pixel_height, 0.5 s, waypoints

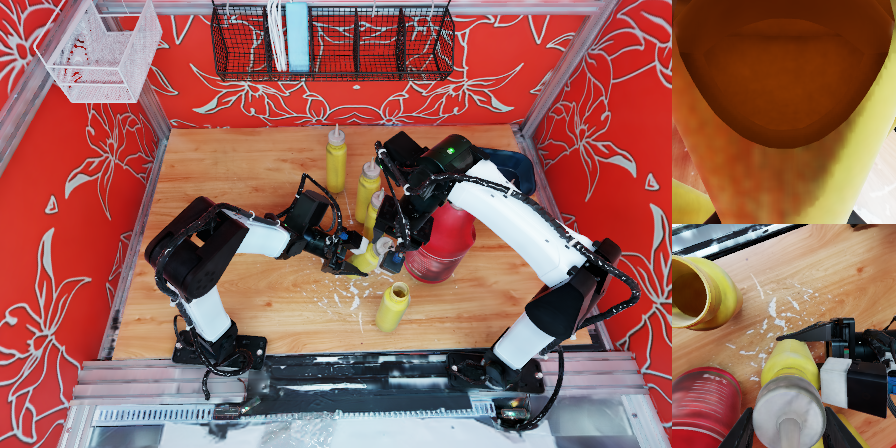R 110 647 346, -30 95 -9, -90 -25 35, 42. L 79 781 364, 90 36 -25, -31 12 -94, 49. Camera 871, 1 86 51, 100 -1 0

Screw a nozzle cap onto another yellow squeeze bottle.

R385243214501512505498 L366263092500500499496
